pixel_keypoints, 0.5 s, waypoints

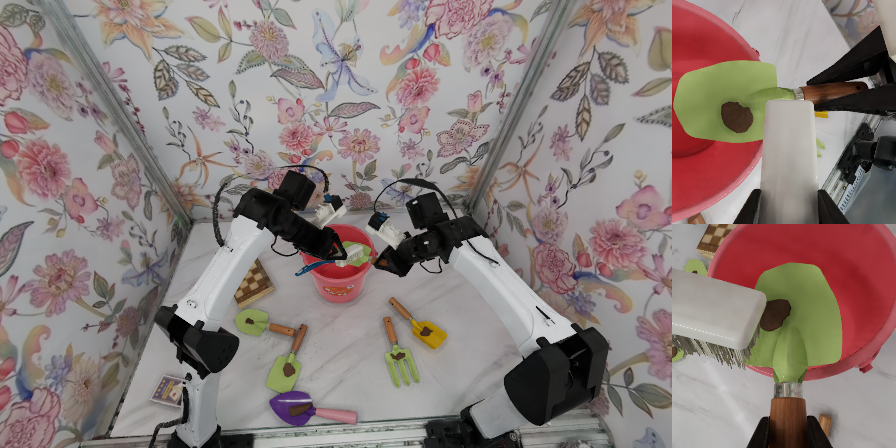R 114 96 709, -55 34 76, 59 -49 64, 22. L 4 71 668, 67 45 59, 62 9 -78, 33. Camera 822, -3 -68 -73

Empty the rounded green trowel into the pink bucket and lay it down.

R581536492542558504546550484 L465511496505543514500541476
